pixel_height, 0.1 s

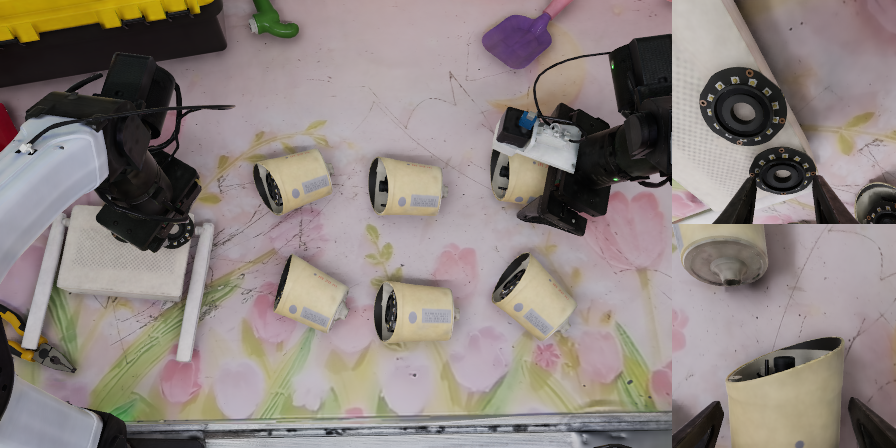R 179 829 340, -53 84 14, 26 1 96, 92. L -250 807 288, 0 100 -1, 53 1 85, 42. Camera 861, -6 94 33, 100 7 0

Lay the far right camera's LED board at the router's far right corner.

R535180032500500500501 L170223054500500500506
